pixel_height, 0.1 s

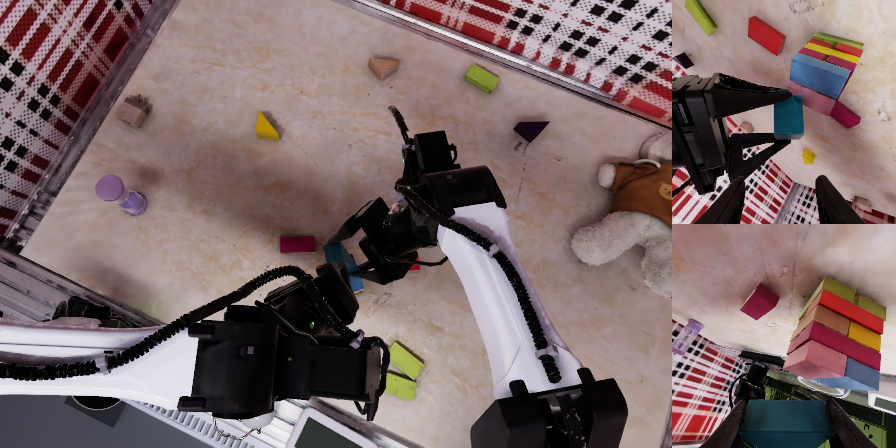R 22 650 107, -66 73 -17, 56 33 -76, 57. L -9 581 64, 27 78 56, -79 51 -34, 51. Camera 766, 1 97 23, 100 -1 0

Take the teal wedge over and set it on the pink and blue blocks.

R343256138502501502496 L325279185500500500499
